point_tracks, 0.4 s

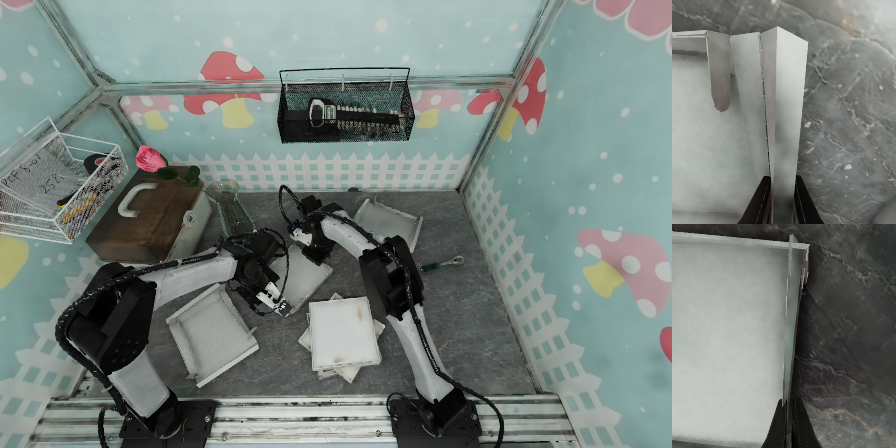R -60 107 897, -16 52 84, 55 -65 51, 3. L -201 208 818, 8 55 83, -65 66 -38, 13. Camera 796, 0 -62 -78
0: (321.7, 239.8, 0.797)
1: (315.1, 260.1, 0.891)
2: (319.3, 255.0, 0.903)
10: (253.7, 279.1, 0.719)
11: (262.9, 299.4, 0.812)
12: (271.2, 290.9, 0.825)

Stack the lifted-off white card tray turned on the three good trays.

0: (321.6, 238.5, 0.795)
1: (315.3, 258.9, 0.890)
2: (318.9, 254.5, 0.900)
10: (259.1, 271.1, 0.721)
11: (265.7, 293.7, 0.811)
12: (273.1, 286.6, 0.823)
